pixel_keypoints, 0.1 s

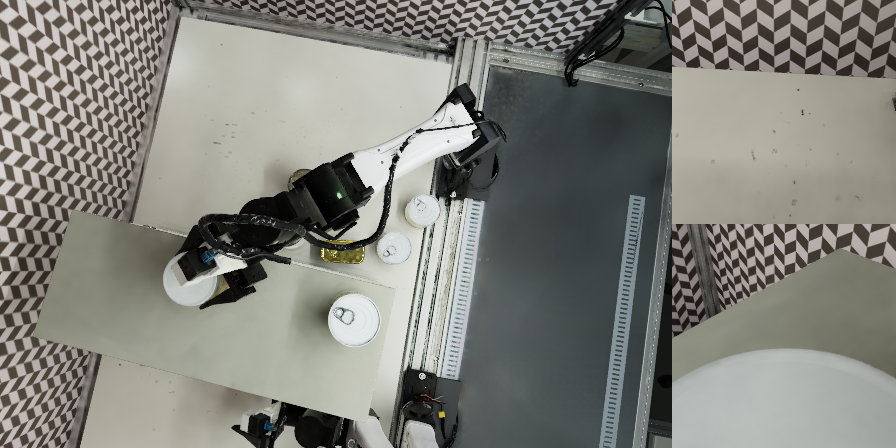R -207 81 633, -83 51 22, -50 -86 8, 74. L -195 369 888, -98 -8 18, 10 -99 10, 95. Camera 1038, -1 -10 -100

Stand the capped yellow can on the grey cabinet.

R425526514370609515353562510 L462780500
